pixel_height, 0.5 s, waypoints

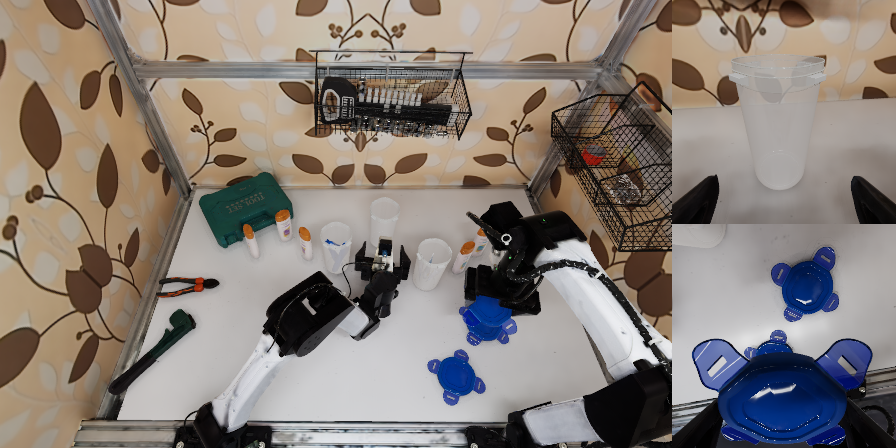R 309 693 341, 0 100 -1, 97 0 -26, 87. L 120 815 571, 14 5 99, 99 0 -14, 94. Camera 887, -1 78 63, 100 1 0

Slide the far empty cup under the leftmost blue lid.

R491306194500500500495 L382244068507496499501
